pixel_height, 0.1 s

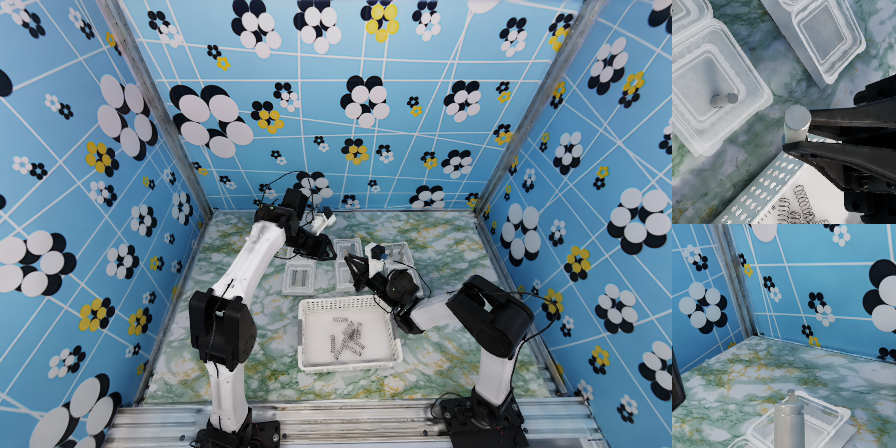R 47 697 475, -71 -5 71, 68 22 70, 11. L -12 657 458, 63 77 11, 71 -50 -50, 29. Camera 878, 1 75 66, 100 -1 0

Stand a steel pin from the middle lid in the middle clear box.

R349260187503498502489 L332253230502500499501
